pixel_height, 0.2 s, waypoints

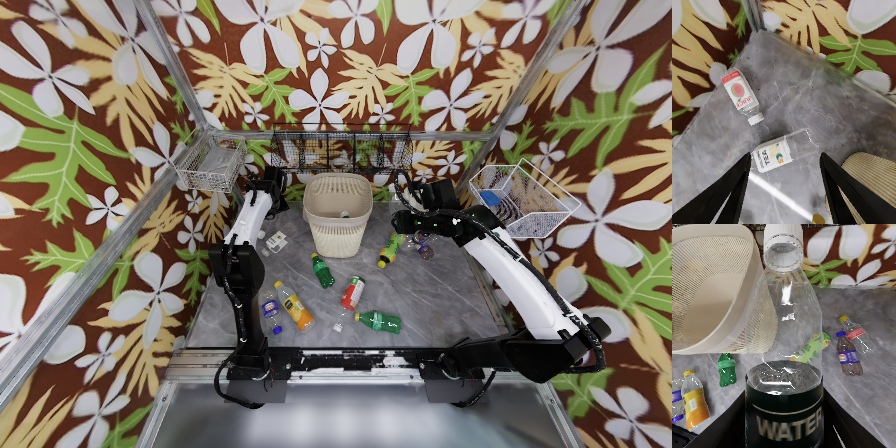R 214 498 409, -23 75 62, 97 15 18, 58. L -263 613 558, -29 86 42, 84 1 55, 73. Camera 797, 0 78 63, 100 0 0

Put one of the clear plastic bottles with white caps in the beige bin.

R398210336506506506459 L269218150493484500501
